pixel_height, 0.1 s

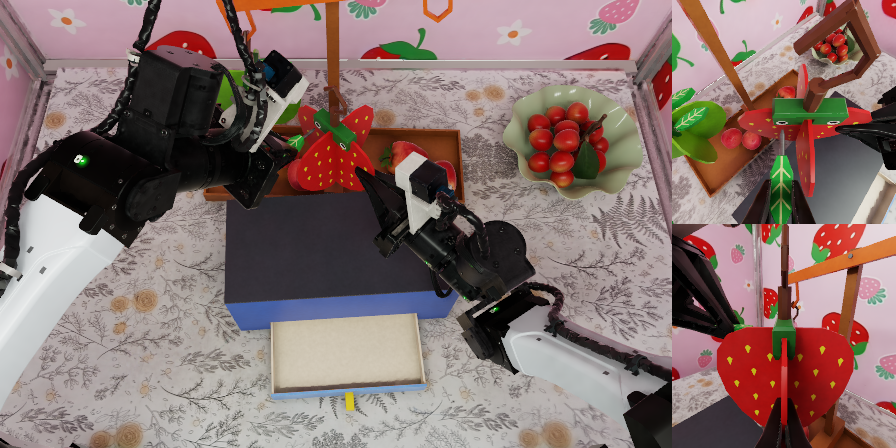R 31 599 350, -70 -12 70, 71 -1 71, 3. L -67 553 358, 54 67 51, 69 0 -72, 15. Camera 867, -1 90 43, 100 1 0

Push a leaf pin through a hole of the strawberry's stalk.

R367175268500500500497 L284149315500500500485
